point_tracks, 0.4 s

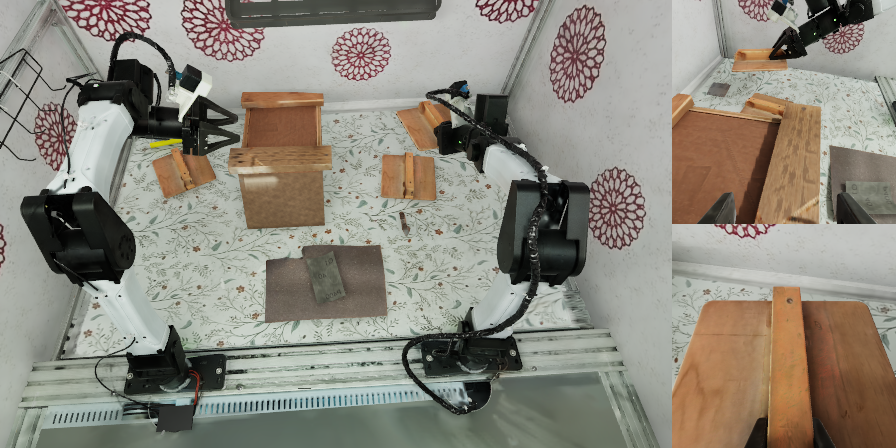R 254 -222 940, -26 -37 89, 96 -22 18, 19. L -204 -187 769, 94 1 33, 20 79 -58, 55. Camera 861, -2 -53 -85
0: (471.1, 140.0, 0.833)
1: (435.2, 132.2, 0.936)
2: (450.2, 129.3, 0.943)
10: (164.1, 122.6, 0.729)
11: (232.1, 140.9, 0.747)
12: (230.3, 116.1, 0.791)

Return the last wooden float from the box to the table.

0: (479.7, 145.1, 0.879)
1: (458.6, 131.8, 0.986)
2: (466.6, 131.5, 0.986)
10: (164.1, 122.5, 0.729)
11: (232.1, 141.0, 0.747)
12: (230.3, 116.1, 0.791)
